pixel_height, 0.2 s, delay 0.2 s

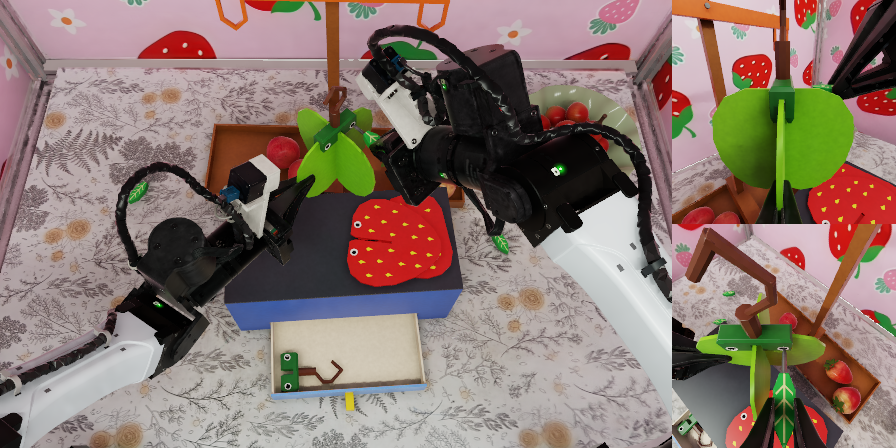R 51 553 361, -52 66 54, 71 -1 71, 15. L -46 613 347, 70 -2 72, 72 0 -70, 3. Camera 867, -1 90 43, 100 1 0

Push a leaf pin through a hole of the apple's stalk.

R383145314500500500485 L304183254500500500497
